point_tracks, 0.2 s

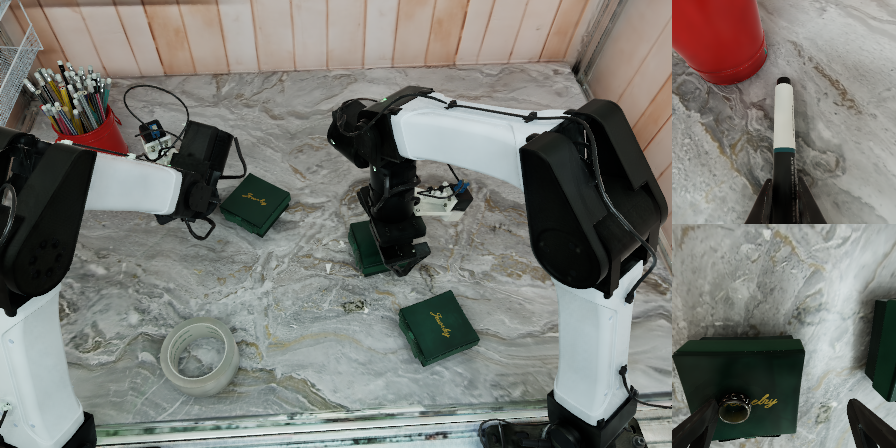R 84 33 777, 7 62 78, 26 75 -61, 92. L -279 -57 872, -46 -11 88, 82 -44 38, 17. Camera 719, 1 -56 -83
0: (392.5, 192.7, 0.683)
1: (380.1, 218.2, 0.811)
2: (404.2, 275.5, 0.742)
10: (186.4, 194.5, 0.767)
11: (181.7, 185.9, 0.879)
12: (161.5, 194.7, 0.865)

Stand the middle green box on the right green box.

0: (388.0, 182.6, 0.680)
1: (370.0, 203.9, 0.810)
2: (393.1, 264.2, 0.748)
10: (187.9, 178.5, 0.718)
11: (179.9, 167.8, 0.828)
12: (161.9, 176.5, 0.817)
